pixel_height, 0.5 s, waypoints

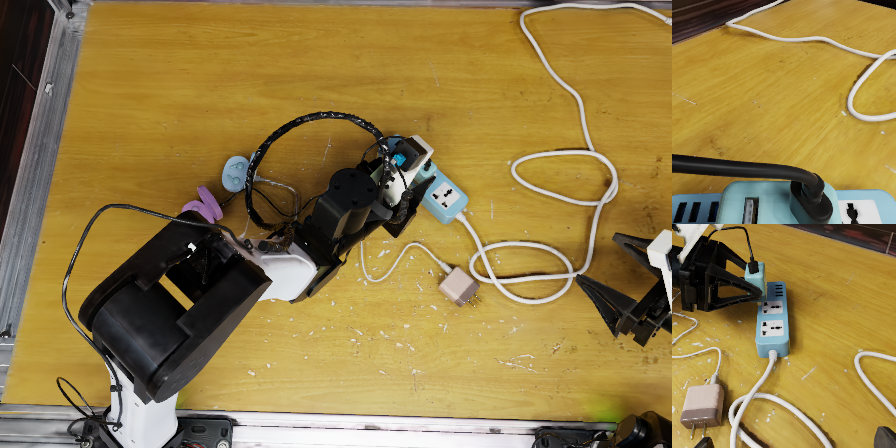R 321 635 170, -64 34 69, 73 1 68, 73. L 112 715 326, 69 32 65, 68 1 -73, 40. Camera 793, -1 95 33, 100 1 0

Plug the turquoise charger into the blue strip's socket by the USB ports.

R605262159501500499499 L419171074499500500490
